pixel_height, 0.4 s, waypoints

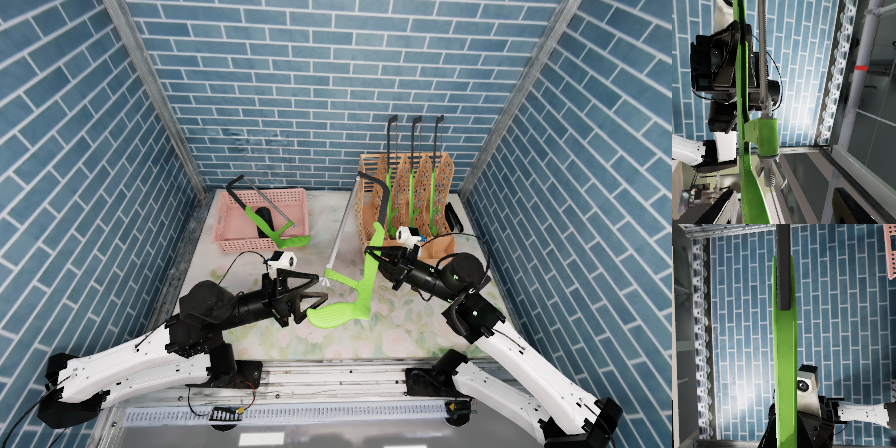R 101 505 330, -91 -10 41, -13 99 -3, 8. L -12 483 230, 95 -27 19, -29 -95 11, 59. Camera 882, 4 78 63, 100 -5 0

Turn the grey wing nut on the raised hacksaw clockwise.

R373249393514503537492 L313284415490498465501
